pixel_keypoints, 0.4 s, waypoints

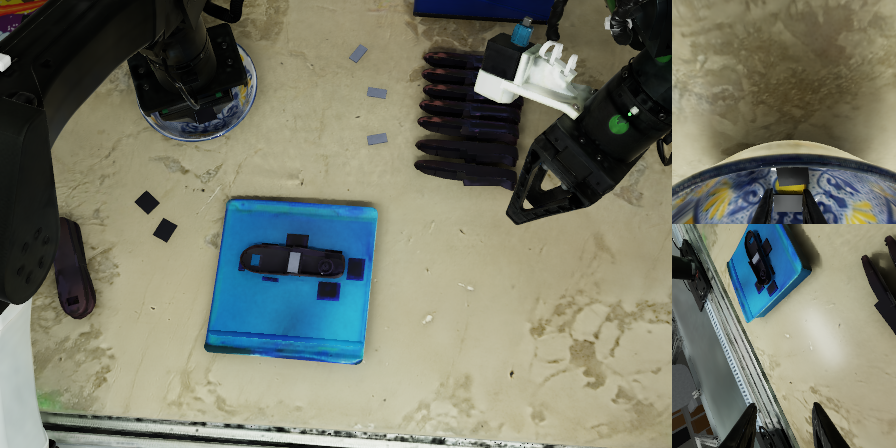R 164 -21 759, -53 56 64, 53 -37 76, 39. L -135 -120 923, 4 30 95, 95 -31 6, 18. Camera 860, -4 -31 -95

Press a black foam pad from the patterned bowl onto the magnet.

R799325500682481502705446498 L323167401363266413342275415
